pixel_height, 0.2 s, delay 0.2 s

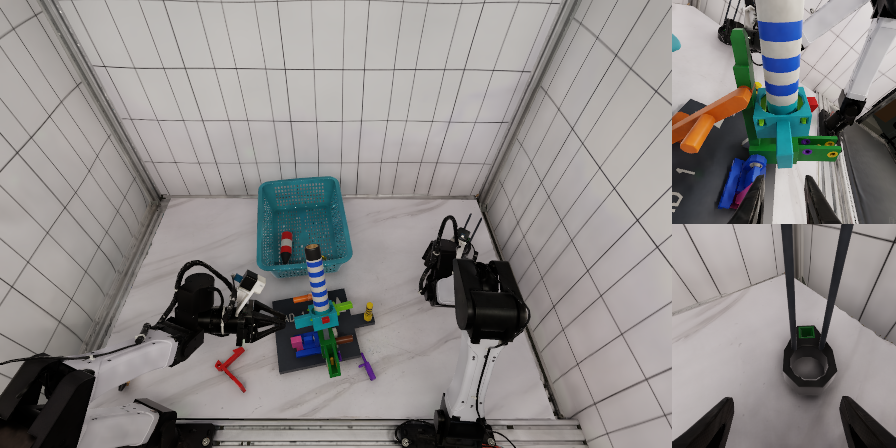R 340 833 599, 45 42 79, 85 8 -52, 77. L -125 730 334, 97 22 7, 18 -53 -83, 26. Camera 886, 0 76 65, 100 0 0

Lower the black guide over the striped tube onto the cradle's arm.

R456255043495505495501 L280321156500500500500
